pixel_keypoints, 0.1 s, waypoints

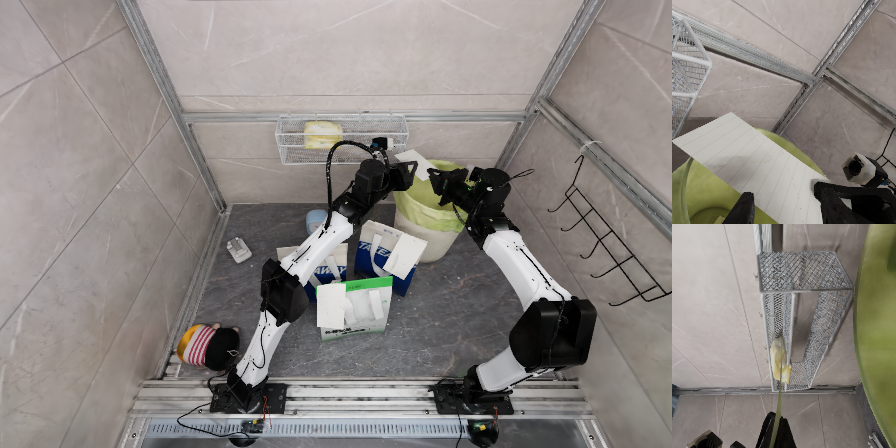R 273 -149 779, -49 -64 59, 3 67 75, 1. L 204 -164 771, 71 -54 45, 58 9 -81, 40. Camera 887, -1 -65 -76

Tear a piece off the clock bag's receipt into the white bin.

R627458501595420504594425496 L544444496580407487562418502
